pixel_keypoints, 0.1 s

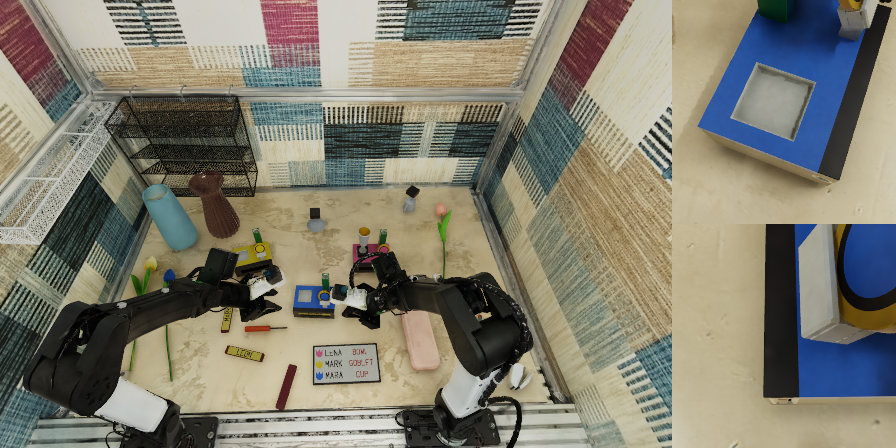R 29 238 908, -68 42 60, 7 -78 63, 0. L -159 198 886, 68 26 69, 31 75 -59, 41. Camera 887, -1 -62 -78

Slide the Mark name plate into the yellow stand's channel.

R545615500511639500511629500 L390606456436629469425598476
